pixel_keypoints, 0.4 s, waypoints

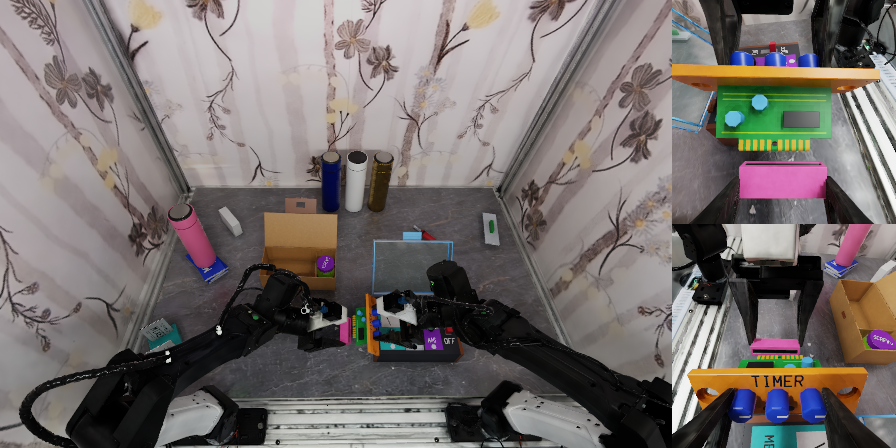R 96 218 741, -86 27 43, 2 -84 55, 66. L 8 246 775, 87 30 40, -3 82 -56, 59. Camera 882, 1 -62 -78

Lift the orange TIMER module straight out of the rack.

R596634500544672504542622496 L458639498505675507505632497
